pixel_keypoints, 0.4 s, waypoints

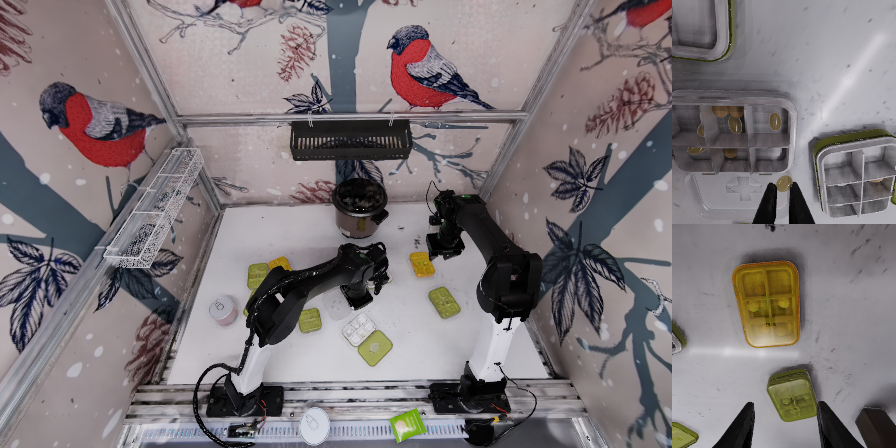R 337 109 903, 2 66 75, 100 -6 3, 42. L 61 254 884, 2 65 76, 46 66 -58, 8. Camera 887, -1 -65 -76

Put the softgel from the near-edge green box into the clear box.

R612515500593550500609549500 L520589505521619509518612502
